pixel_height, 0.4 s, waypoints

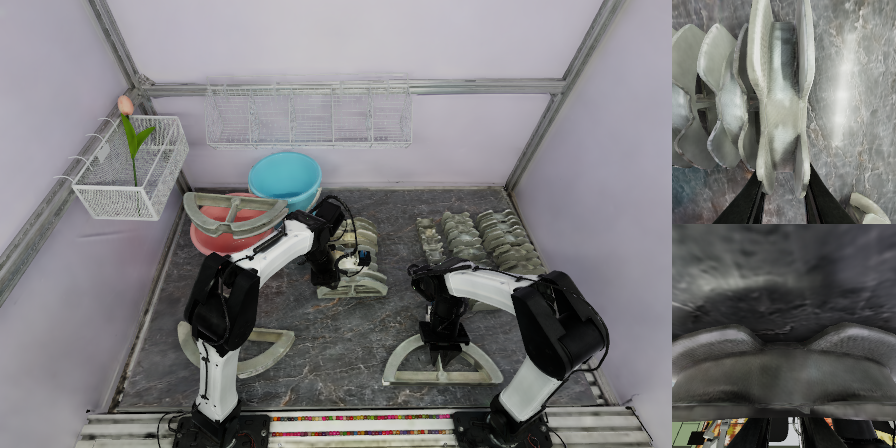R 248 834 266, -1 88 -47, 100 0 -2, 25. L -7 783 456, 26 97 3, 5 1 -100, 33. Camera 864, 0 77 64, 100 0 0

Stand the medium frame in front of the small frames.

R439360029501500501499 L332282071498500501467
